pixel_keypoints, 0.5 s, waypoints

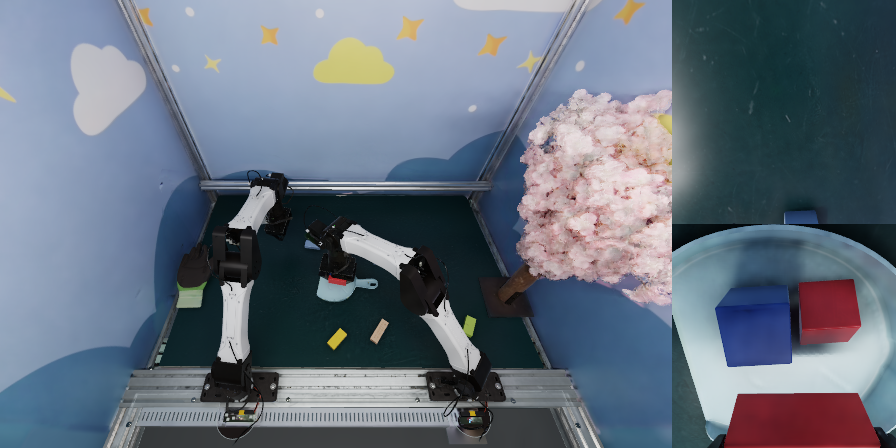R 5 179 897, 0 65 76, 98 15 -13, 59. L -196 33 988, 1 57 82, 17 -81 56, 45. Camera 869, 1 -64 -77

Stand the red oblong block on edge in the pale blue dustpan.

R502552531492578528511583530 L440484500449501503444527497
